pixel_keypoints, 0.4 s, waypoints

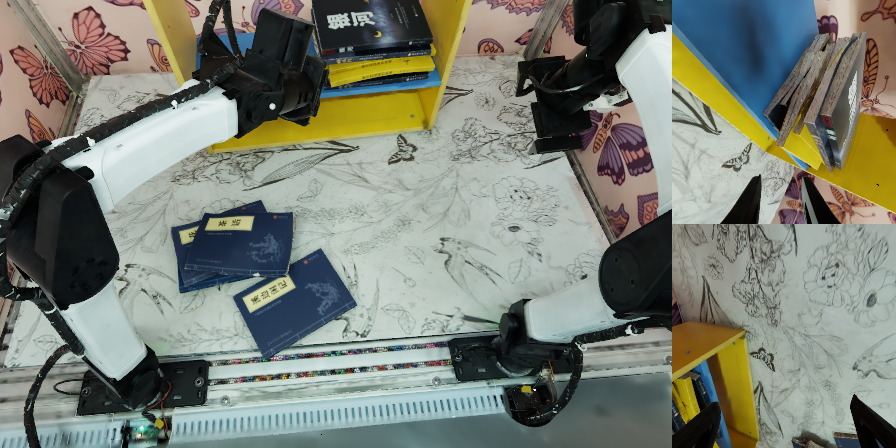R 304 -162 641, -5 15 99, 14 98 -14, 94. L -34 -240 697, 30 -38 87, 30 -83 -47, 31. Camera 710, 0 -49 -87

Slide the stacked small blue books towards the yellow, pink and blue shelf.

R739292500684297500699398500 L426341458463326482451362470
